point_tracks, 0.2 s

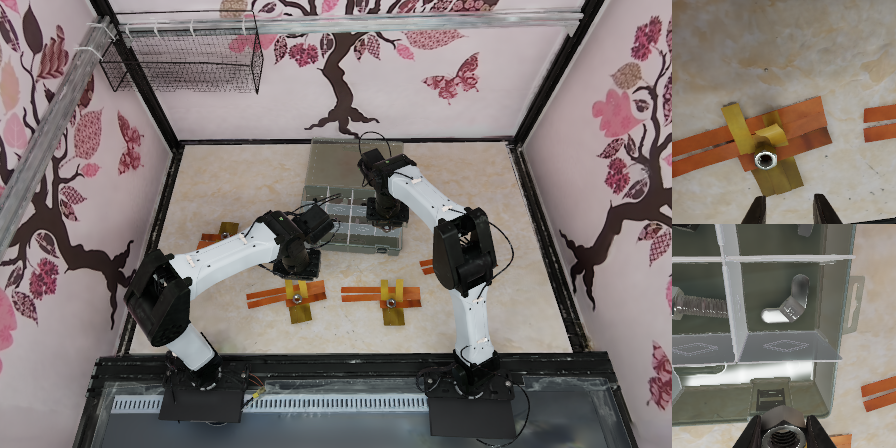R 135 3 1045, 10 47 88, 99 3 -13, 23. L -81 122 961, 8 43 90, 99 6 -11, 25. Camera 995, -2 -53 -85
0: (387.7, 201.8, 0.940)
1: (378.7, 224.9, 1.048)
2: (395.1, 225.5, 1.043)
10: (294.5, 256.6, 0.853)
11: (311.9, 274.5, 0.959)
12: (294.0, 273.2, 0.964)

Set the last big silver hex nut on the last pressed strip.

0: (409.3, 204.2, 0.919)
1: (399.8, 227.3, 1.027)
2: (411.5, 227.8, 1.023)
10: (315.0, 239.3, 0.888)
11: (328.1, 250.8, 1.002)
12: (311.0, 249.2, 1.005)
